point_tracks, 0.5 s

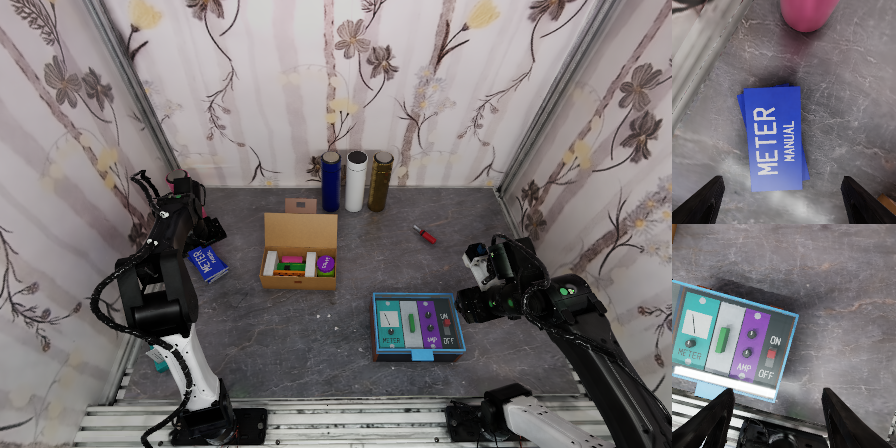R 300 171 729, -12 26 96, 96 -19 18, 68. L -377 61 940, -18 39 90, 81 -46 36, 87. Camera 882, 1 -62 -78
0: (506.8, 299.6, 0.615)
1: (455.1, 307.0, 0.722)
2: (490.9, 297.6, 0.737)
10: (193.4, 229.4, 0.832)
11: (220.1, 236.6, 0.959)
12: (183.6, 254.8, 0.921)

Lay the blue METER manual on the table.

0: (506.8, 299.6, 0.615)
1: (455.1, 306.9, 0.722)
2: (491.0, 297.5, 0.737)
10: (194.0, 231.7, 0.830)
11: (219.9, 241.3, 0.955)
12: (184.3, 260.4, 0.912)
